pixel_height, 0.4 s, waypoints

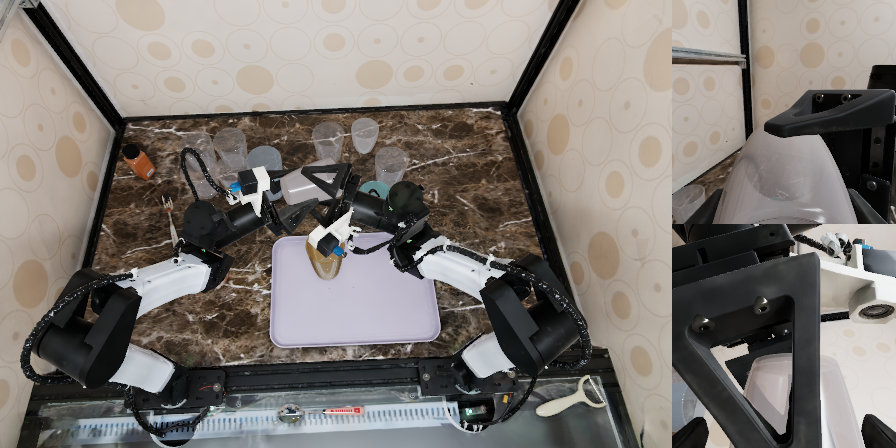R -62 653 409, -94 -11 33, 13 -99 5, 93. L -69 651 410, 89 -21 42, 43 2 -90, 68. Camera 942, -1 89 46, 100 1 0

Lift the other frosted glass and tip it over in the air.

R335185269488504501499 L288197281491499505459
